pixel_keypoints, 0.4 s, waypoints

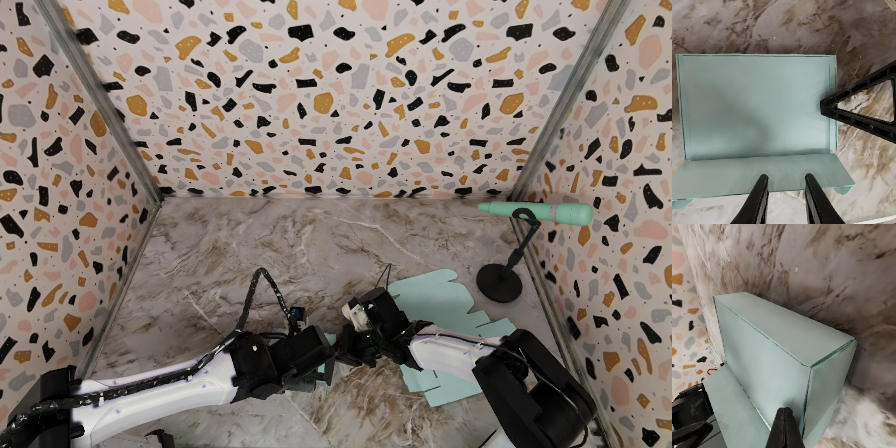R -12 294 808, -77 39 50, 64 53 56, 0. L -74 299 740, 16 33 93, 98 2 -18, 24. Camera 859, -1 -65 -76

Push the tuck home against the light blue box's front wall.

R539679503494696506500701505 L443739514470726515453725514
